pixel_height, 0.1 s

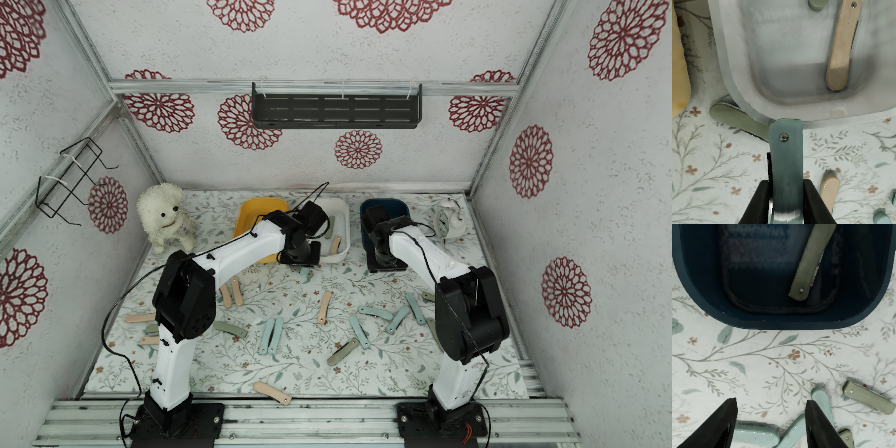R 149 777 488, 15 95 28, 99 -15 -2, 50. L -80 785 505, 10 96 27, 99 -7 -11, 22. Camera 879, 1 77 64, 100 -1 0

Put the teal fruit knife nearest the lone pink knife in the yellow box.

R379274113504486507501 L296248127505504492478
